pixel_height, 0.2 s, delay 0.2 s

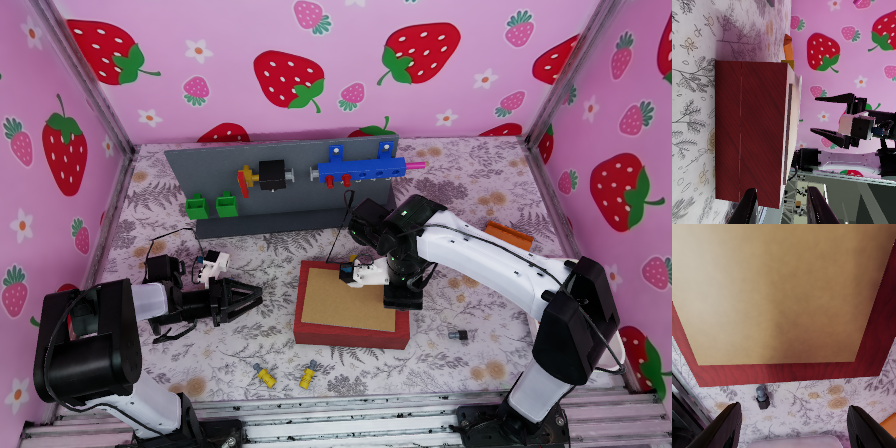R 137 744 332, 13 99 5, 9 -6 99, 70. L -156 783 334, 96 18 23, 17 -98 4, 30. Camera 874, 1 84 55, 100 -1 0

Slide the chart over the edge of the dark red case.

R408296125493501495501 L256297091500500500501
